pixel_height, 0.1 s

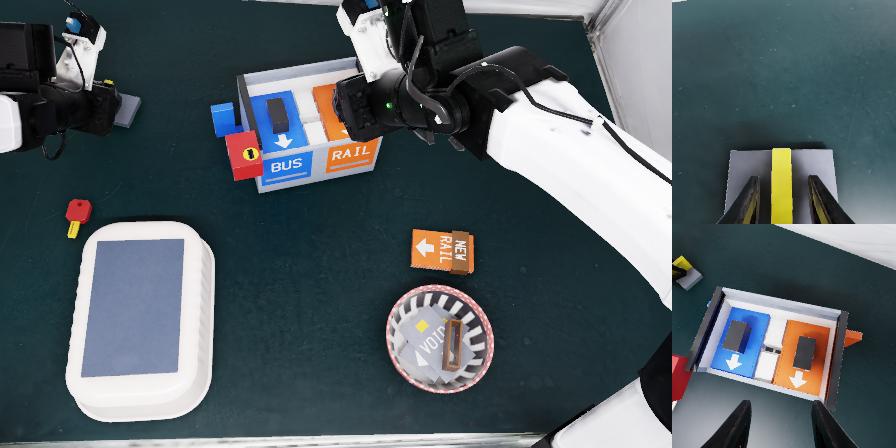R 72 526 419, -35 76 55, 87 5 49, 43. L -284 684 522, 15 71 68, 98 0 -22, 33. Camera 714, 8 90 44, 100 -9 0

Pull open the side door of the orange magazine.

R352093169497514496499 L094102057501502499501
